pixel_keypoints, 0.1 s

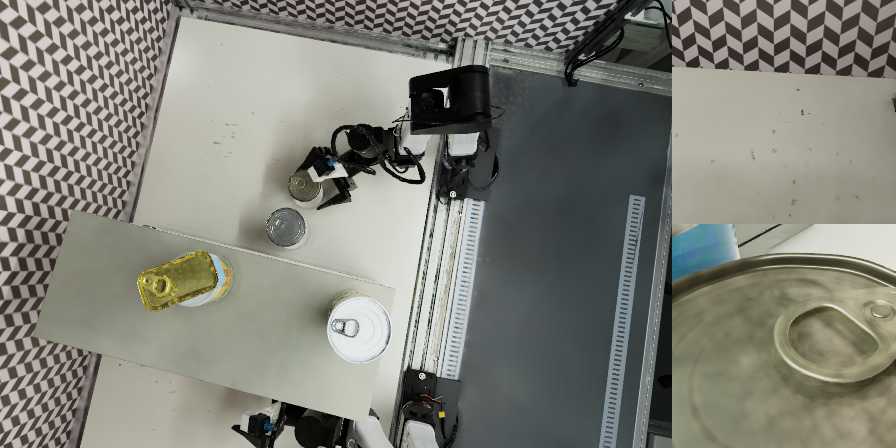R -55 -85 999, -83 48 28, -47 -88 12, 94. L -195 369 888, -98 -8 18, 10 -99 10, 95. Camera 1038, -1 -10 -100

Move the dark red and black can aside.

R515408500482482493458414493 L462780500409724500403809500
